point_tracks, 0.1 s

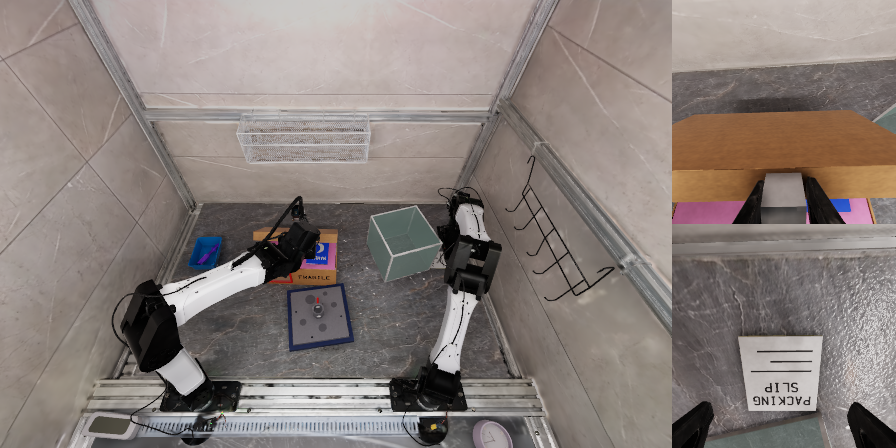R 409 101 1025, 8 64 77, -3 77 -64, 94. L -106 44 848, 2 -25 97, 100 4 -1, 28. Camera 905, 1 -65 -76
0: (454.8, 231.2, 0.933)
1: (443.3, 238.9, 1.061)
2: (450.4, 264.7, 0.988)
10: (294.9, 251.7, 0.732)
11: (309.1, 238.6, 0.848)
12: (293.5, 238.0, 0.848)

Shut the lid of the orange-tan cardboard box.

0: (454.8, 231.2, 0.933)
1: (443.4, 238.8, 1.061)
2: (450.5, 264.8, 0.988)
10: (294.8, 251.9, 0.731)
11: (308.1, 238.7, 0.848)
12: (294.5, 238.2, 0.848)
